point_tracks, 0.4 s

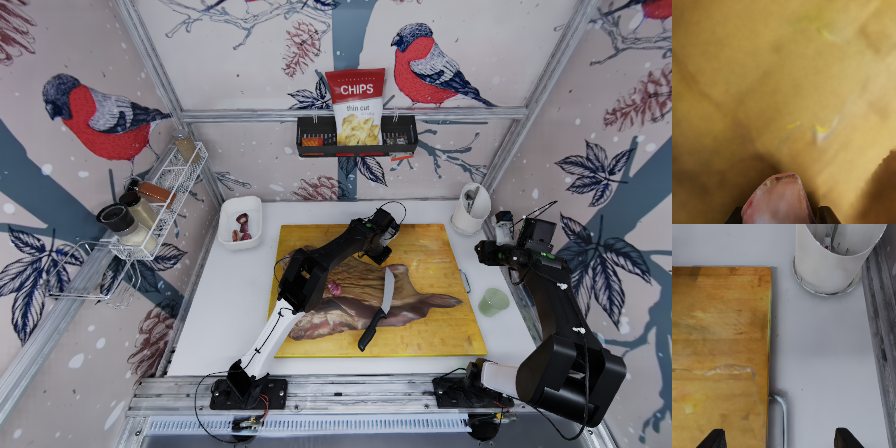R 457 75 821, 1 -7 100, 100 0 -1, 53. L 158 117 991, 33 40 86, 67 54 -51, 33. Camera 876, -1 -65 -76
0: (513.0, 256.1, 0.701)
1: (475.3, 248.8, 0.821)
2: (499.6, 248.7, 0.821)
10: (372.6, 245.0, 0.888)
11: (385.1, 260.5, 0.977)
12: (374.0, 251.6, 1.004)

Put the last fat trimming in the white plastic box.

0: (513.1, 256.1, 0.702)
1: (475.3, 248.8, 0.821)
2: (499.7, 248.7, 0.821)
10: (365.2, 235.6, 0.843)
11: (379.1, 250.5, 0.936)
12: (368.8, 242.7, 0.959)
